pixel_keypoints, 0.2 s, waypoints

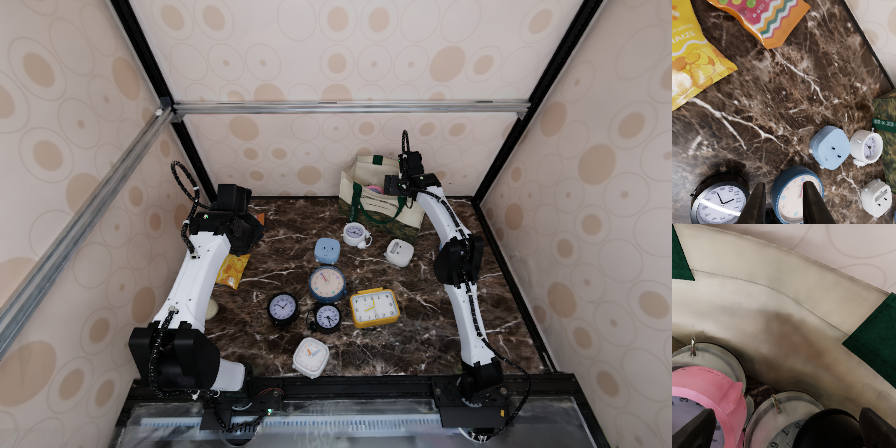R 242 -145 1042, 4 -13 99, 100 5 -3, 93. L -235 40 797, 2 15 99, 68 -73 10, 23. Camera 882, 1 -64 -77

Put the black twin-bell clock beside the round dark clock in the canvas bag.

R569421412542411411577411419 L403513500425511500412531499
